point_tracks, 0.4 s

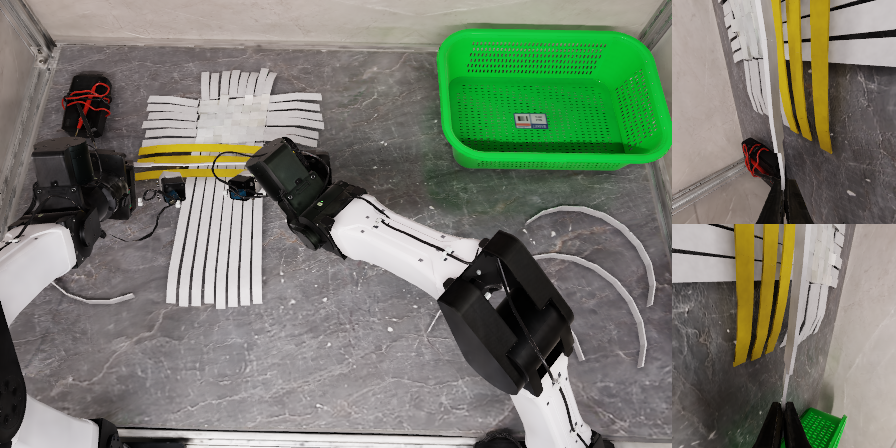R -44 -90 882, -4 -43 90, -3 -90 -43, 1. L -335 -92 880, 4 -43 90, -7 90 44, 1. Camera 859, 1 -40 -92
0: (308.2, 197.0, 0.774)
1: (308.9, 174.1, 0.887)
2: (308.3, 161.9, 0.878)
10: (94.0, 195.9, 0.772)
11: (127.2, 172.8, 0.885)
12: (125.9, 160.6, 0.876)

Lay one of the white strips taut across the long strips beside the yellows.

0: (314.5, 210.4, 0.804)
1: (318.6, 186.3, 0.917)
2: (319.7, 175.1, 0.908)
10: (90.4, 205.1, 0.790)
11: (119.9, 179.4, 0.902)
12: (116.4, 168.1, 0.893)
